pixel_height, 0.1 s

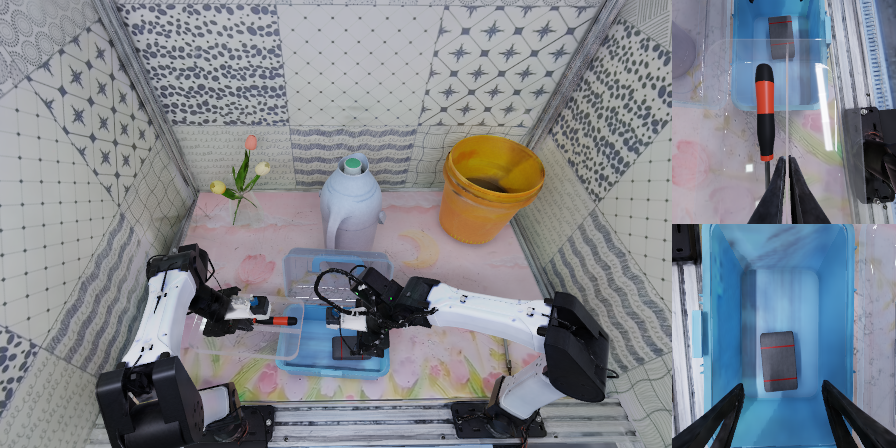R 56 788 302, -41 91 4, 4 -2 100, 73. L -200 741 304, 49 87 -2, -8 2 -100, 2. Camera 885, 0 77 63, 100 0 0

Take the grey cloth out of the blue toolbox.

R358341059500499498502 L247326143500500500498
